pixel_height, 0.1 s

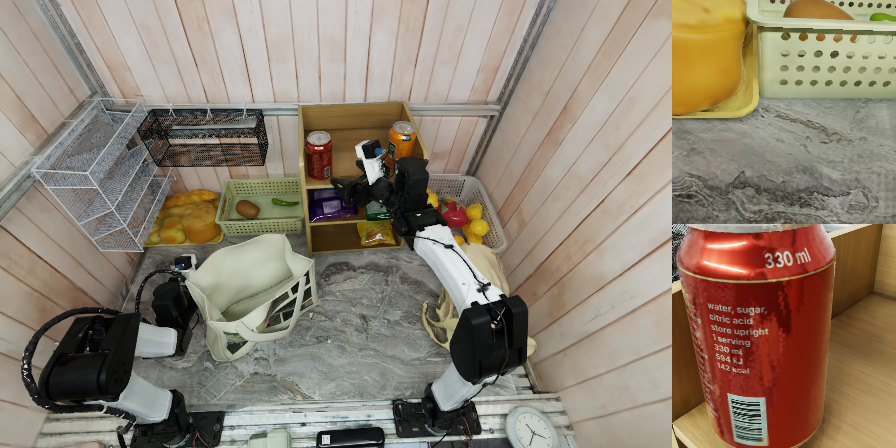R 32 509 591, -72 10 69, 69 1 72, 89. L -375 793 483, 5 28 96, 100 -8 -3, 93. Camera 879, 0 77 64, 100 0 0

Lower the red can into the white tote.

R343170378502495501499
